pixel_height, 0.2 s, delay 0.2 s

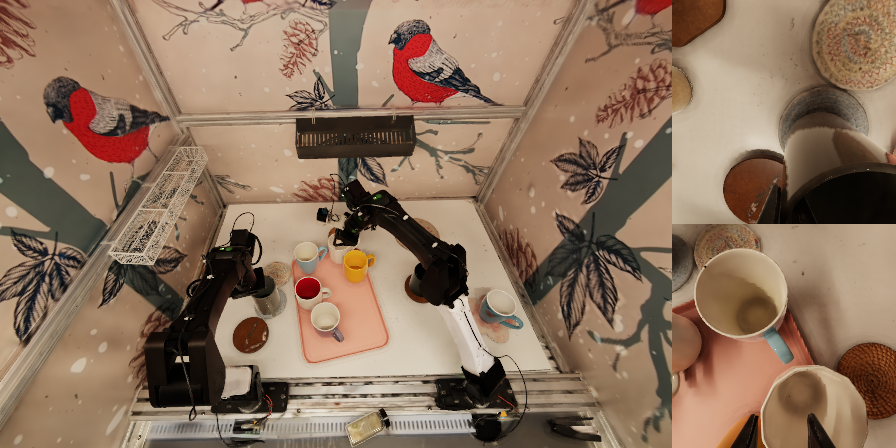R -10 722 545, -51 85 11, 21 0 98, 29. L -273 753 378, -12 98 14, 95 7 30, 7. Camera 873, -1 76 65, 100 2 0

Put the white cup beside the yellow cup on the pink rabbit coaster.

R336241152497499501499 L251288126504501498493
